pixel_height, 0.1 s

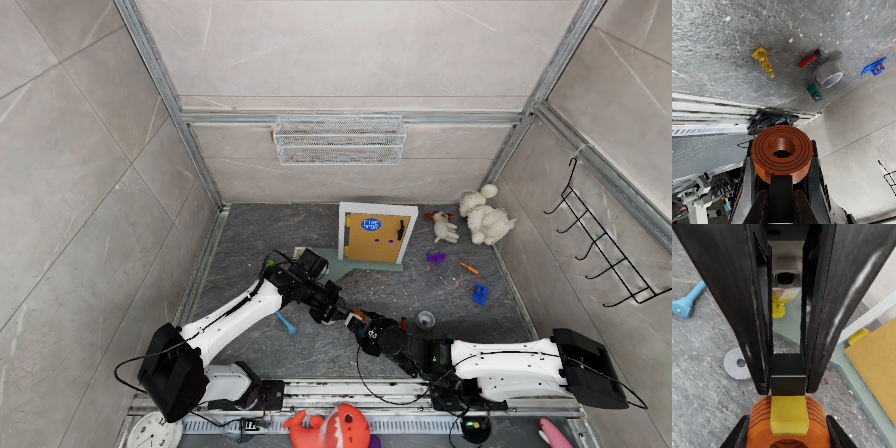R 70 752 282, -58 43 69, 52 -46 72, 44. L 34 719 288, 74 65 -14, 53 -45 72, 13. Camera 901, 0 77 64, 100 0 0

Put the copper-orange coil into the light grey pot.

R360319150500500500456 L347313182500500500487
